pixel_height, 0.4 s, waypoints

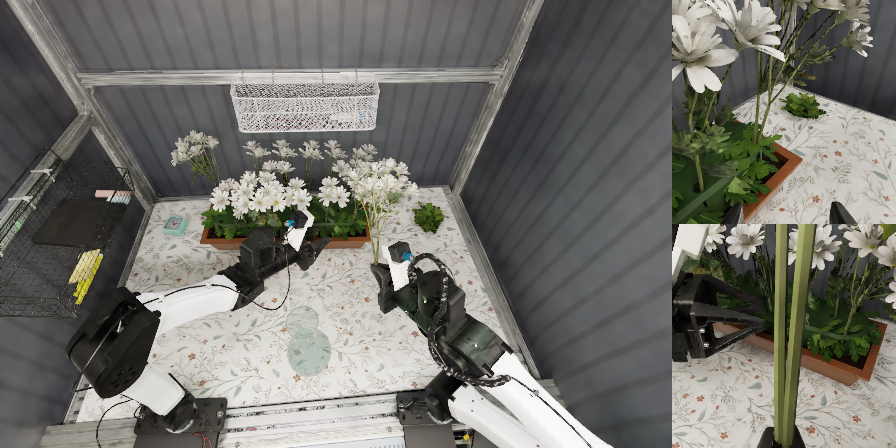R 99 599 357, -52 29 80, 84 5 53, 4. L -30 648 482, 75 15 64, 65 -2 -76, 41. Camera 880, 1 78 63, 100 -2 0

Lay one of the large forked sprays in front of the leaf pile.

R410281202474536487499 L339227179515476489505
